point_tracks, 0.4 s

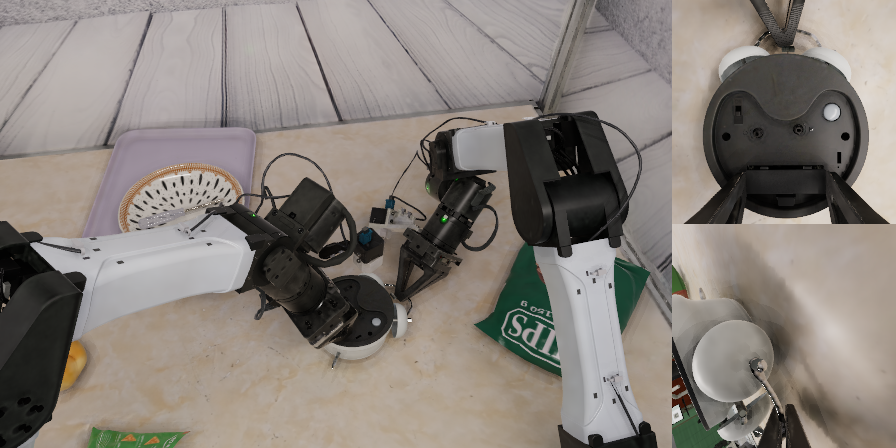R 101 102 836, -53 84 15, 50 17 85, 5. L -7 124 754, 36 45 82, 55 61 -58, 55. Camera 718, 0 -66 -75
0: (448.2, 225.5, 0.819)
1: (400.0, 291.8, 0.826)
2: (406.6, 292.9, 0.847)
10: (293.4, 283.2, 0.656)
11: (346.3, 336.0, 0.732)
12: (316.0, 296.8, 0.776)

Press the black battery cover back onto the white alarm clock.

0: (448.2, 225.5, 0.819)
1: (400.6, 291.9, 0.827)
2: (406.1, 292.8, 0.845)
10: (293.7, 283.8, 0.657)
11: (344.4, 333.4, 0.737)
12: (318.4, 299.9, 0.774)
